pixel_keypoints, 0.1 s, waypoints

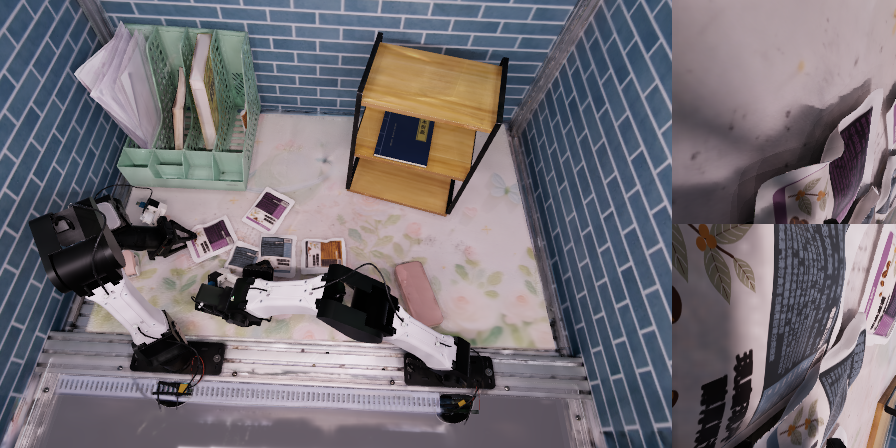R -175 113 1002, 7 -38 92, 10 -92 -39, 31. L -377 40 1039, 65 6 76, 63 -60 -49, 27. Camera 959, 3 -48 -87

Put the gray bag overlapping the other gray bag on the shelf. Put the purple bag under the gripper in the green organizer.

R419607509432575503432565516 L308521503356521511353528497
